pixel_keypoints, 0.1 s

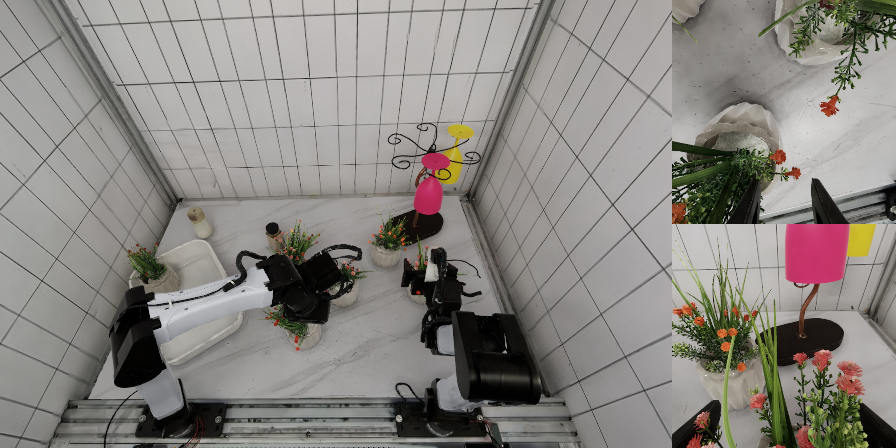R 246 108 880, -4 -62 78, 100 -2 3, 93. L -51 227 780, 18 52 84, 98 1 -22, 33. Camera 862, -4 -65 -76

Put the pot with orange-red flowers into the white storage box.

R599609500 L467615501491638500468636502
